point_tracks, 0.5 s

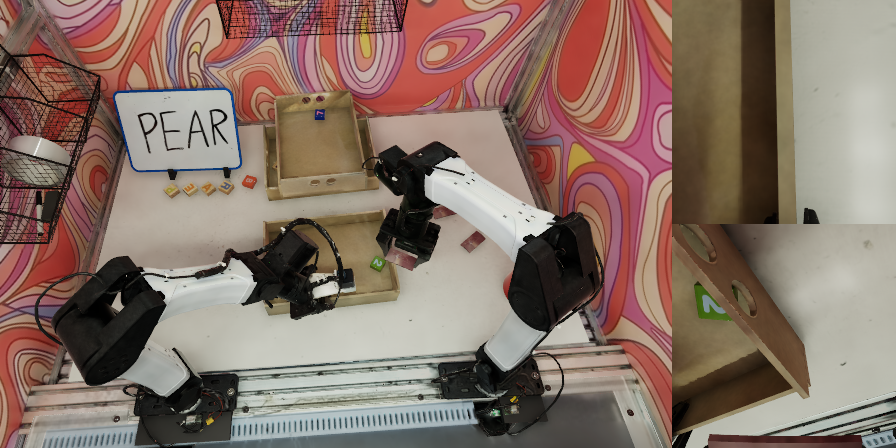R 134 66 815, -6 67 74, 90 36 -25, 58. L -18 172 875, 57 40 72, 8 85 -53, 10. Camera 870, -2 -51 -86
0: (414.3, 215.8, 0.726)
1: (384.1, 249.3, 0.824)
2: (420.3, 263.7, 0.805)
10: (291.6, 287.6, 0.789)
11: (328.0, 309.7, 0.867)
12: (327.1, 296.8, 0.883)

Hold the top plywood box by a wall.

0: (414.3, 215.8, 0.726)
1: (393.5, 253.1, 0.819)
2: (410.7, 260.0, 0.810)
10: (292.0, 286.7, 0.787)
11: (328.7, 308.4, 0.866)
12: (327.8, 295.3, 0.881)
